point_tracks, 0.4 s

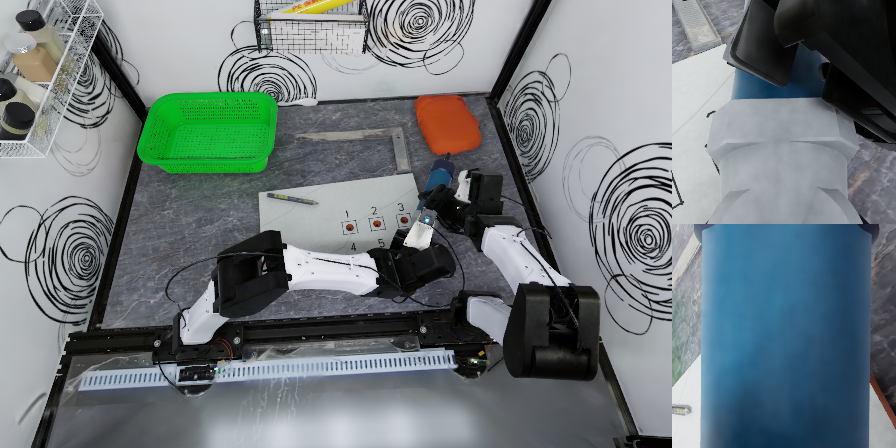R 233 -51 884, -39 -26 88, 68 57 46, 58. L 195 31 834, 36 -45 81, 91 35 -21, 56. Camera 858, -2 -47 -88
0: (463.4, 214.7, 0.778)
1: (420.6, 194.0, 0.866)
2: (437.8, 212.7, 0.902)
10: (408.8, 265.0, 0.736)
11: (434.3, 242.9, 0.826)
12: (403.4, 231.3, 0.842)

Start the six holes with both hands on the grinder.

0: (462.1, 224.1, 0.792)
1: (424.6, 212.3, 0.894)
2: (433.3, 220.4, 0.909)
10: (405.0, 272.2, 0.757)
11: (420.7, 250.3, 0.856)
12: (407.4, 244.3, 0.863)
